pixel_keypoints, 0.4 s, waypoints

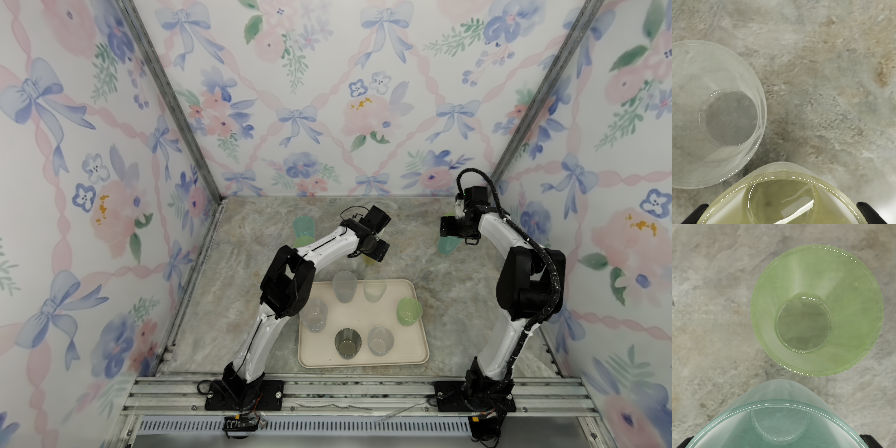R 413 25 980, 5 18 98, 100 7 -6, 78. L 128 85 977, 29 23 93, 83 42 -36, 72. Camera 873, 0 -64 -77

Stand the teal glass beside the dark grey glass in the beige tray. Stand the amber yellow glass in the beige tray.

R634492442609501448627502452 L531511448544527461531517447
